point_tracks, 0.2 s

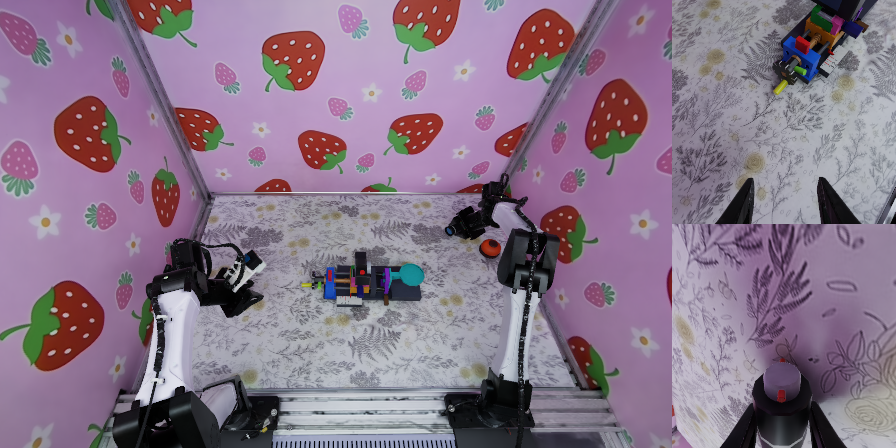R 426 16 1095, -29 24 93, 47 88 -8, 36. L -206 168 767, 52 16 84, 62 61 -50, 44. Camera 883, 0 -64 -77
0: (479.3, 219.9, 0.984)
1: (451.2, 221.6, 1.098)
2: (458.9, 235.3, 1.093)
10: (212.7, 292.4, 0.667)
11: (260.2, 300.4, 0.751)
12: (247.9, 282.1, 0.783)

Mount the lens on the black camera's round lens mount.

0: (481.0, 217.6, 0.973)
1: (454.8, 223.9, 1.085)
2: (457.7, 228.8, 1.084)
10: (212.8, 292.4, 0.667)
11: (260.3, 300.6, 0.751)
12: (247.9, 282.1, 0.783)
